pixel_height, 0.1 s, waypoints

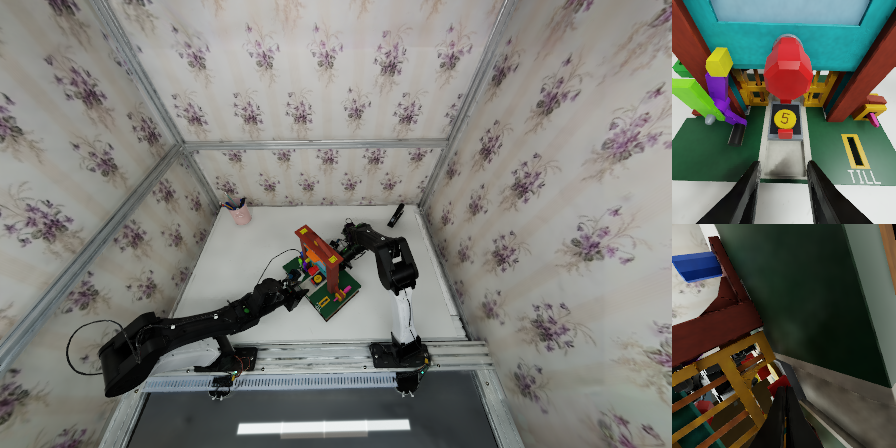R -35 805 429, -74 56 -37, 61 80 -1, 0. L -130 786 348, 63 50 59, 68 0 -73, 41. Camera 883, 0 76 65, 100 0 0

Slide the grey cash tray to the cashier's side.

R326272078499501501500 L302287097500501500501
